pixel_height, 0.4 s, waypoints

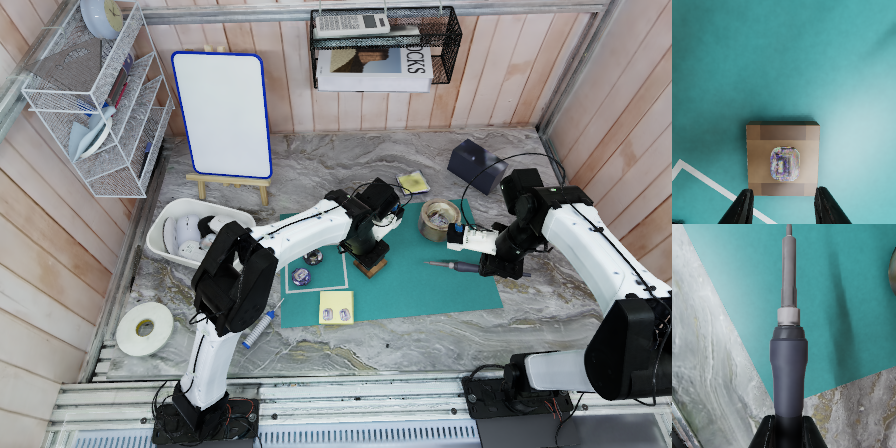R 289 748 391, -20 98 6, 31 0 95, 15. L 56 813 459, 21 96 18, 67 -1 -74, 37. Camera 871, -2 83 56, 100 2 0

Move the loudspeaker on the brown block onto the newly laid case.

R485268122500500500485 L370254059502500499499
